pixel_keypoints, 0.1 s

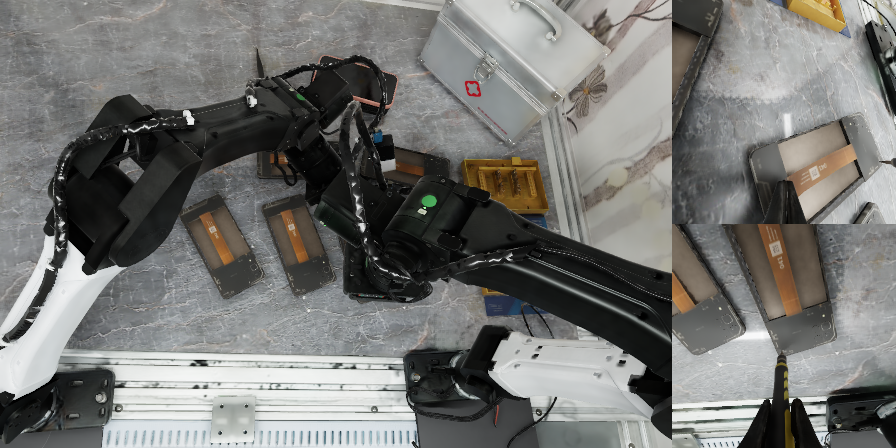R 50 86 637, -12 36 92, 99 8 10, 14. L 28 -24 753, 54 63 55, 1 65 -76, 0. Camera 707, 15 -34 -93

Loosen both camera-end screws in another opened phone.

R556558515532600511543590514 L474406512512488516512477516
